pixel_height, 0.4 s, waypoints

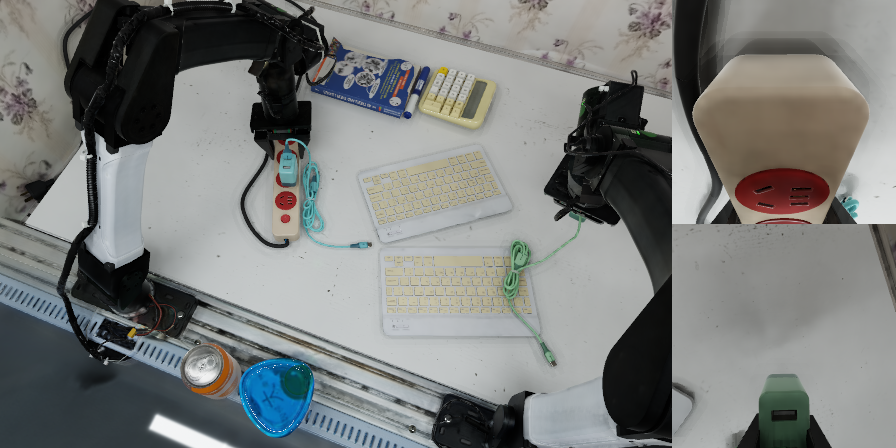R 384 614 333, 42 88 23, 75 -20 -63, 26. L -91 695 481, 2 98 -20, 100 -2 3, 46. Camera 722, 0 90 43, 100 0 0

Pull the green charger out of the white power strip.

R601175095494498480474 L285154017502501504454
